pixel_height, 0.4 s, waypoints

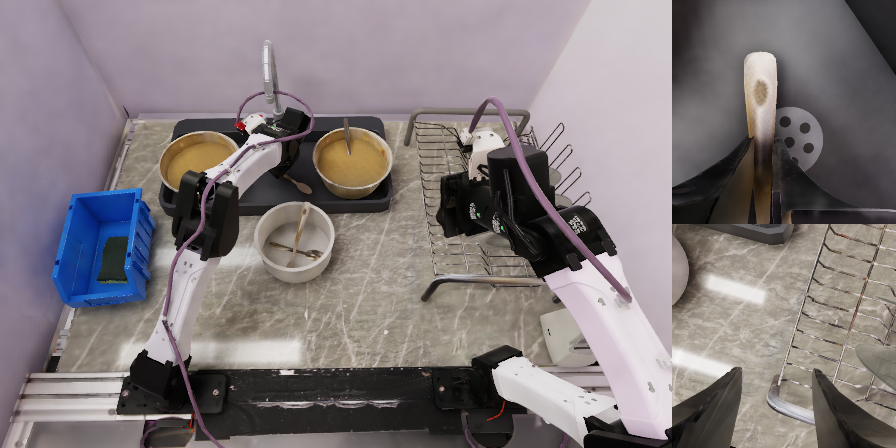R 219 583 382, -23 65 73, 96 1 29, 50. L -148 833 674, -44 73 52, 62 -16 76, 14. Camera 860, 2 86 52, 100 -2 0

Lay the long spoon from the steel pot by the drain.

R453209278500500500501 L273167029501500500511
